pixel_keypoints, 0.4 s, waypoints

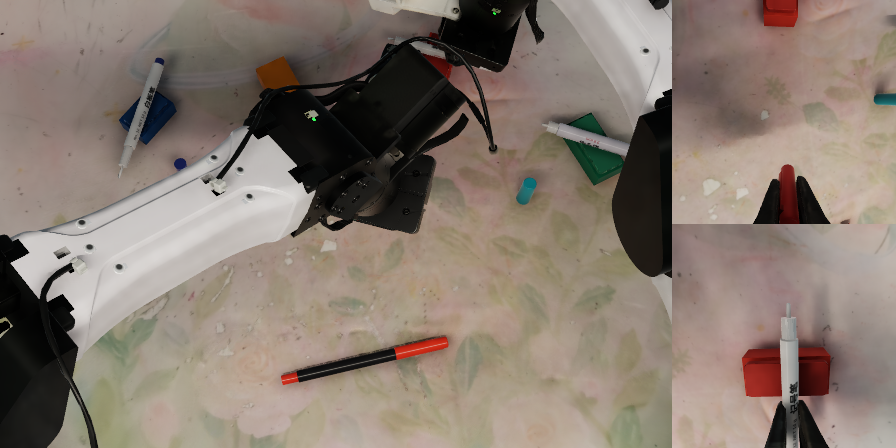R 121 -171 914, -18 28 94, 30 -90 33, 9. L 46 -30 836, 25 5 97, 94 25 -25, 11. Camera 855, -3 -33 -94

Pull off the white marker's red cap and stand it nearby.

R655154499610255502615229498 L513445504538474509517464504
